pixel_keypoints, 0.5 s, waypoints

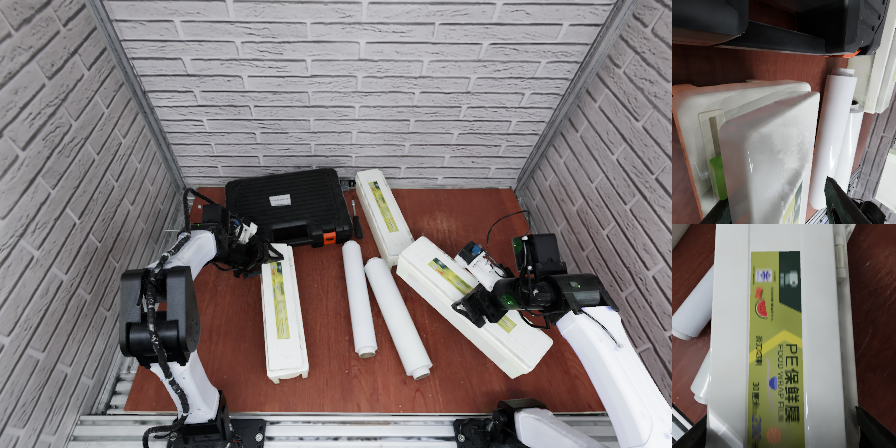R 288 153 756, -36 20 91, 76 -50 41, 87. L -165 101 916, 66 25 70, 69 -57 -45, 52. Camera 885, 1 -62 -78

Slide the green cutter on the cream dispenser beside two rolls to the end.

R679604500619626503646587497 L395536504441538511426556507
